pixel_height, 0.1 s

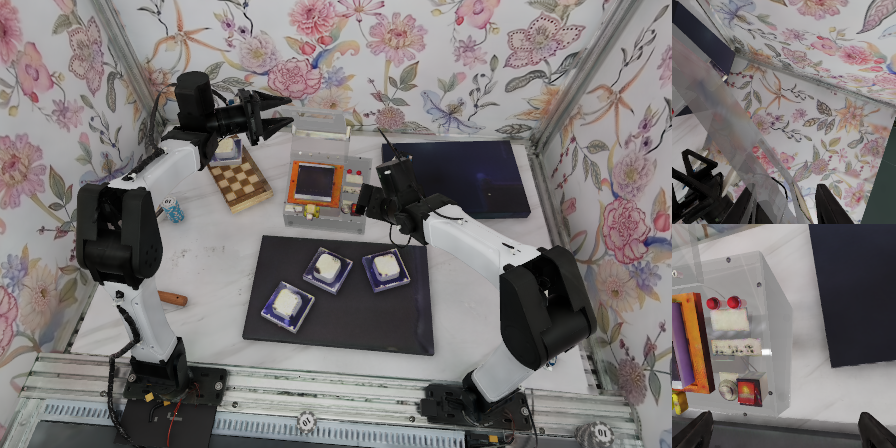R 107 727 536, -16 73 67, 96 28 -8, 93. L -102 565 657, 93 8 36, -4 -95 32, 40. Camera 865, 0 83 55, 100 -1 0

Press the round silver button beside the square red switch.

R384197167503498520501 L284098322494501496499
